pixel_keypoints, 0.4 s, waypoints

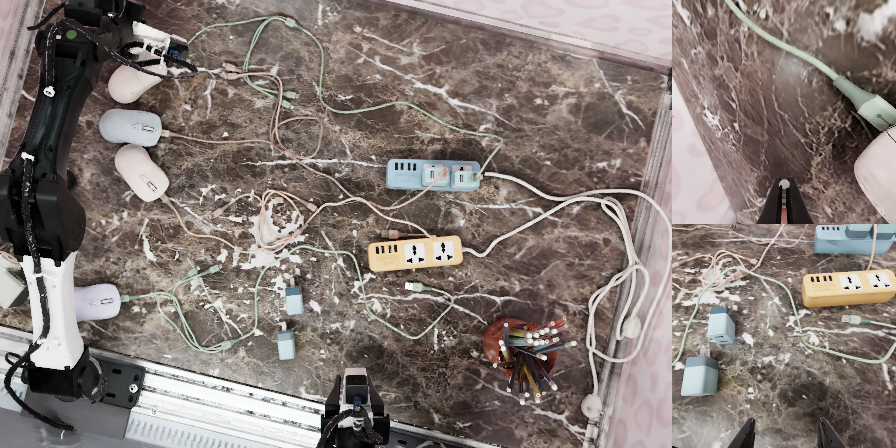R 27 251 1051, -1 -66 75, 100 -1 0, 44. L -340 -347 1150, 13 -40 91, -34 84 41, 6. Camera 1169, 1 -4 -100

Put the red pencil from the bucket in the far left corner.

R520841500495737500538737500 L275215500302219503307183497
